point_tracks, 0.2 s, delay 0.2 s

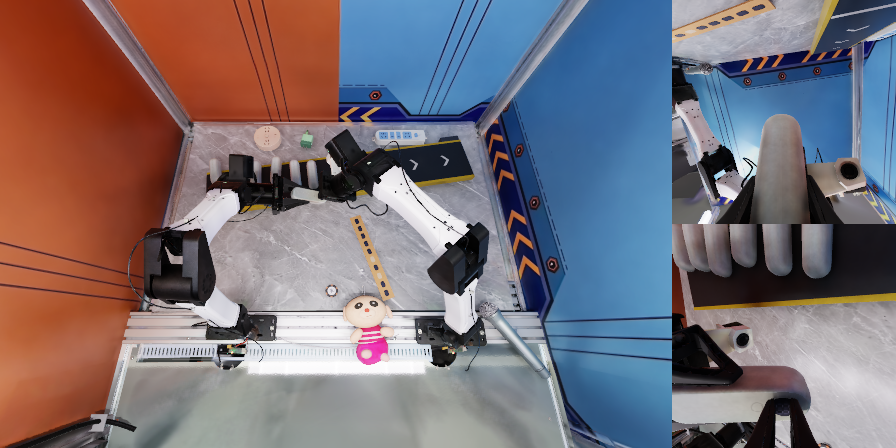R -36 -81 755, -52 18 83, 85 11 51, 11. L -88 -79 755, 98 3 19, -2 -97 23, 34. Camera 853, 0 -36 -93
0: (347.1, 182.0, 0.656)
1: (318.6, 194.4, 0.748)
2: (328.1, 196.2, 0.763)
10: (260.8, 194.0, 0.732)
11: (304.8, 186.9, 0.761)
12: (304.7, 205.1, 0.749)

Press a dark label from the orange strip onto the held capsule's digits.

0: (347.2, 182.0, 0.656)
1: (314.2, 193.7, 0.740)
2: (332.3, 197.1, 0.770)
10: (260.8, 193.9, 0.732)
11: (304.8, 190.2, 0.759)
12: (304.7, 201.8, 0.751)
